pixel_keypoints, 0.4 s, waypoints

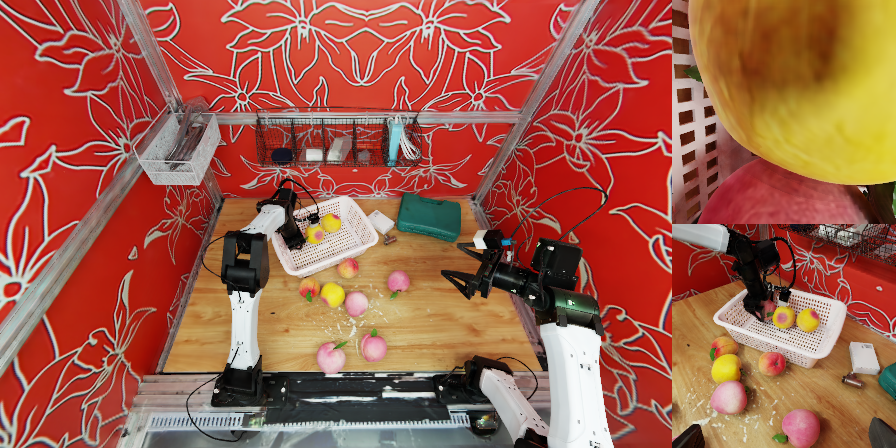R 280 85 639, -74 -26 62, 62 -60 51, 88. L -156 60 1035, 9 44 89, 49 76 -42, 71. Camera 869, 0 -65 -76

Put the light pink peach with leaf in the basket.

R676583500609575503626533497 L452504502463533508457517493
